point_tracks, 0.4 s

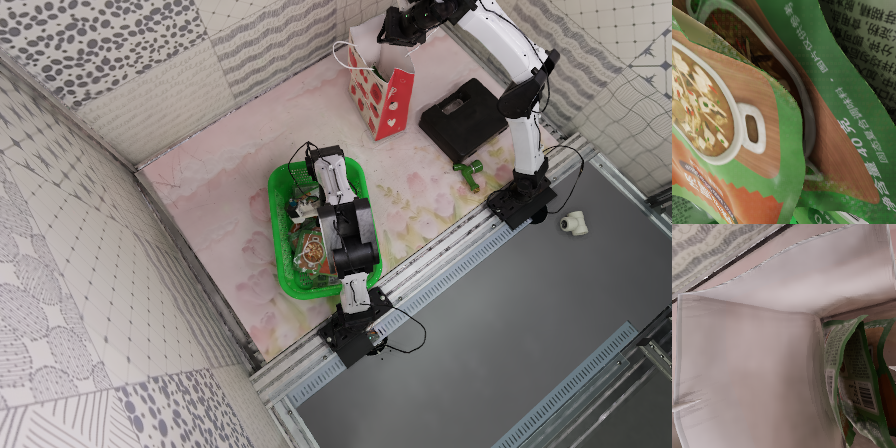R 128 -465 936, -45 -8 89, 89 -6 45, 30. L -9 24 1005, 3 69 72, 15 -71 68, 4. Camera 1033, 1 -30 -95
0: (417.5, 19.1, 0.829)
1: (378.4, 37.2, 0.924)
2: (394.9, 40.5, 0.947)
10: (331.1, 200.1, 0.919)
11: (333.3, 229.7, 1.013)
12: (331.9, 236.3, 0.997)

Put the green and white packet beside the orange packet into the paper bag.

0: (435.7, 41.7, 0.771)
1: (400.0, 62.6, 0.880)
2: (417.4, 54.4, 0.890)
10: (333.7, 194.0, 0.871)
11: (333.1, 224.8, 0.967)
12: (332.1, 230.6, 0.954)
